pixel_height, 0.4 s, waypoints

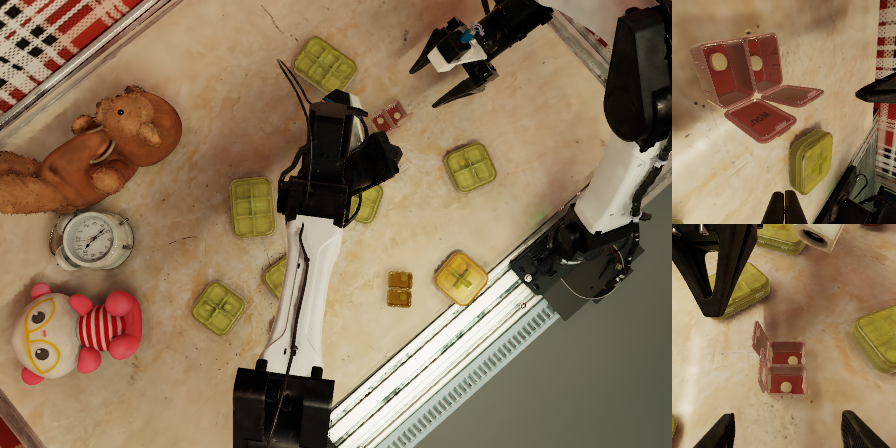R 145 781 288, -73 52 -45, -53 0 85, 63. L 89 787 178, 63 68 37, 65 -72 23, 0. Camera 862, 0 100 9, 100 0 0

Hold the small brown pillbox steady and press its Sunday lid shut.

R429085082498501501501 L395151079502500500500
